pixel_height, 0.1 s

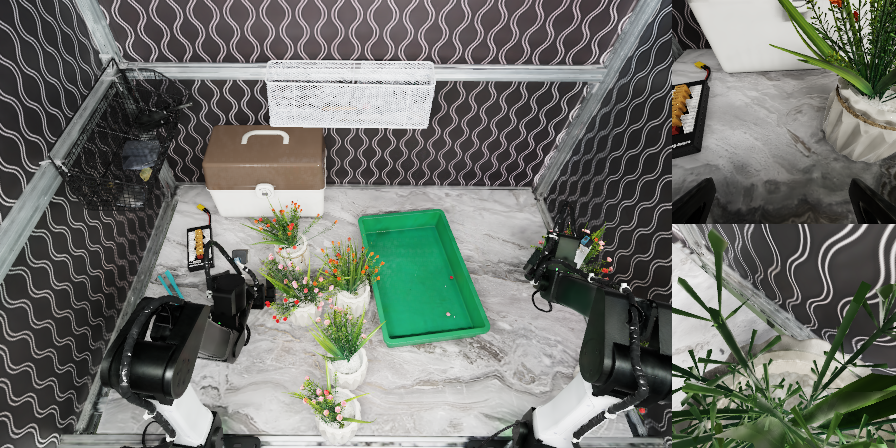R 551 813 511, 58 65 49, 67 -4 -74, 91. L -210 831 513, 0 42 91, 100 4 -2, 99. Camera 894, 1 77 63, 100 -1 0

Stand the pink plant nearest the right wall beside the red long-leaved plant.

R580297095505548495494 L249276064
